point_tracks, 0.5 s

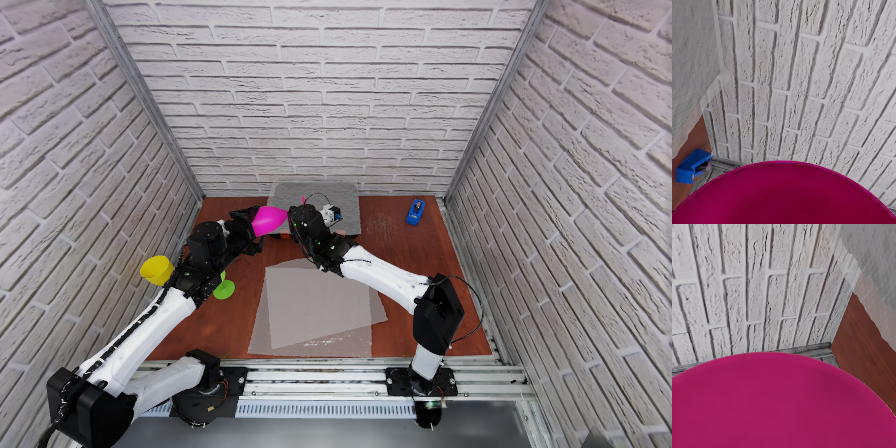R -125 -38 773, -43 -50 75, 6 81 58, 13. L -222 -8 748, 38 -57 73, -8 -80 -59, 79. Camera 891, 1 -63 -78
0: (307.9, 232.5, 0.683)
1: (293.0, 206.6, 0.763)
2: (294.7, 215.9, 0.782)
10: (230.8, 247.8, 0.660)
11: (254.3, 206.6, 0.719)
12: (263.1, 234.7, 0.777)

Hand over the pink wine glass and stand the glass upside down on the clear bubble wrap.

0: (308.0, 232.4, 0.682)
1: (293.4, 207.9, 0.765)
2: (294.4, 213.6, 0.777)
10: (231.0, 248.2, 0.661)
11: (254.1, 205.2, 0.717)
12: (263.7, 237.6, 0.783)
